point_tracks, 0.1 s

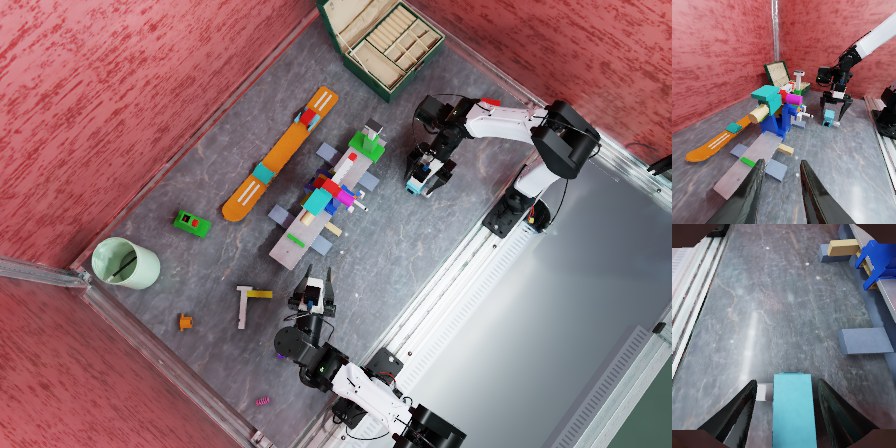R 210 -104 1319, -42 70 58, -80 -59 13, 61. L -36 105 1137, 18 -93 33, 98 18 -4, 34. Camera 1323, 0 -20 -98
0: (444.1, 146.0, 1.250)
1: (431.6, 192.3, 1.314)
2: (405.6, 173.8, 1.325)
10: (308.6, 326.2, 1.097)
11: (331.5, 274.2, 1.136)
12: (307.5, 269.7, 1.138)

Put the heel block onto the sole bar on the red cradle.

0: (441.5, 148.0, 1.255)
1: (428.5, 193.7, 1.320)
2: (402.6, 174.7, 1.330)
10: (308.7, 326.2, 1.097)
11: (331.7, 274.2, 1.136)
12: (307.4, 269.7, 1.138)
